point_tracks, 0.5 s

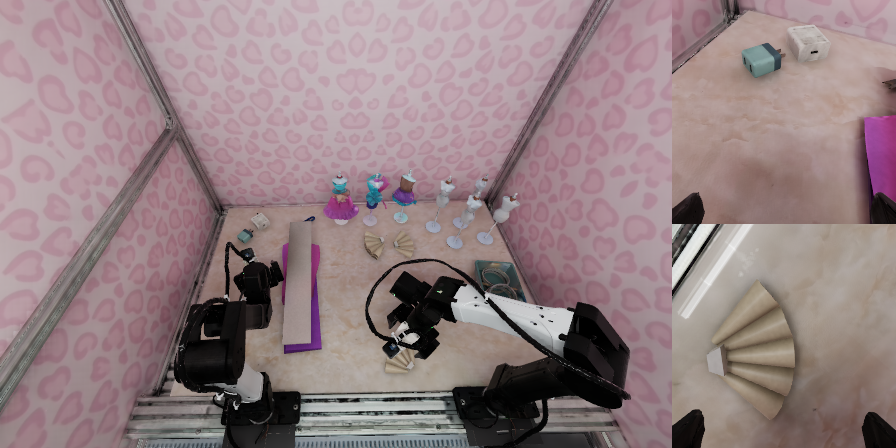R 189 319 772, -20 71 68, -62 -63 47, 89. L -257 149 933, -27 -34 90, 93 -34 15, 93. Camera 878, -2 -64 -77
0: (422.5, 318.8, 0.690)
1: (419.7, 356.2, 0.746)
2: (390.6, 323.8, 0.797)
10: (259.8, 288.4, 0.825)
11: (275.2, 262.6, 0.942)
12: (242.3, 274.9, 0.925)

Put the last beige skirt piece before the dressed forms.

0: (423.8, 324.9, 0.687)
1: (425.6, 364.1, 0.736)
2: (393.5, 333.3, 0.791)
10: (259.8, 288.4, 0.825)
11: (275.2, 262.7, 0.942)
12: (242.3, 274.9, 0.925)
